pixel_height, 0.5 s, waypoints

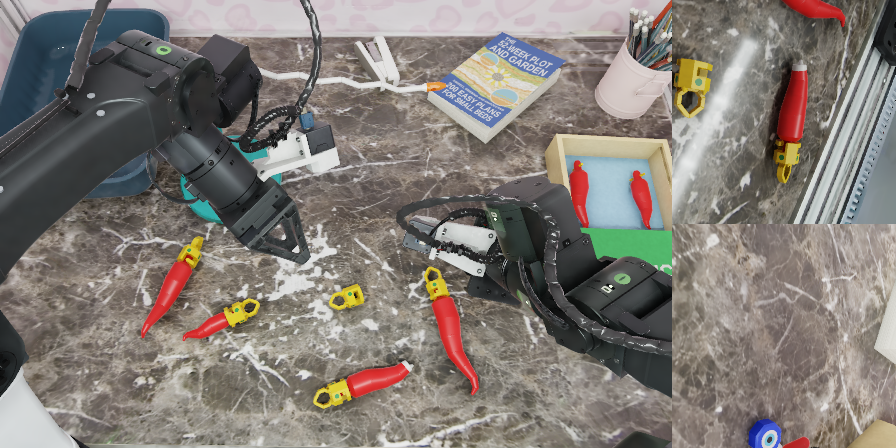R 175 595 290, -14 74 65, 25 -61 75, 15. L -47 537 248, 58 74 -35, 41 -63 -66, 38. Camera 716, 0 89 46, 100 0 0

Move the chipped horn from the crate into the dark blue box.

R434235150538476487485 L293247178500500500499
